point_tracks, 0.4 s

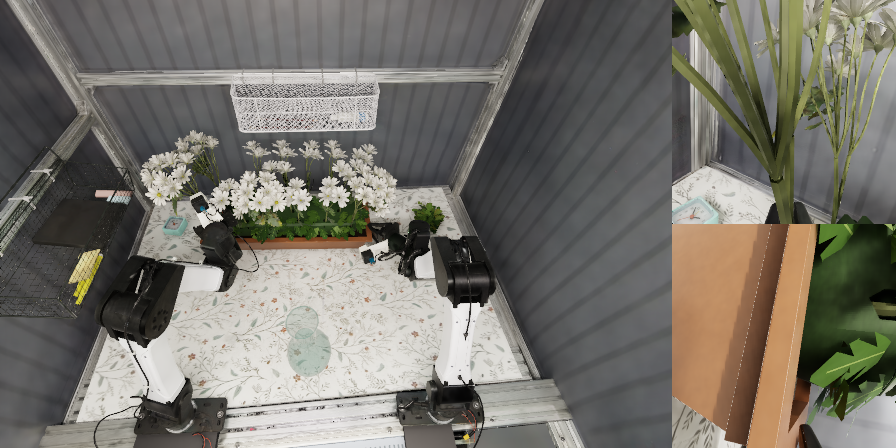R 117 15 1018, -66 -42 62, -15 -73 -66, 17. L -364 -55 880, -52 -73 44, 85 -48 22, 5. Camera 880, 2 -63 -78
0: (401.2, 245.8, 0.944)
1: (372.4, 232.6, 1.030)
2: (371.5, 224.3, 1.006)
10: (221.8, 236.5, 0.827)
11: (210.4, 202.4, 0.883)
12: (202.1, 206.6, 0.877)

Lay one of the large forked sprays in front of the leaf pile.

0: (415.5, 251.0, 0.900)
1: (382.3, 239.4, 0.986)
2: (383.3, 226.5, 0.956)
10: (209.4, 258.8, 0.738)
11: (214.2, 216.0, 0.800)
12: (205.0, 217.6, 0.798)
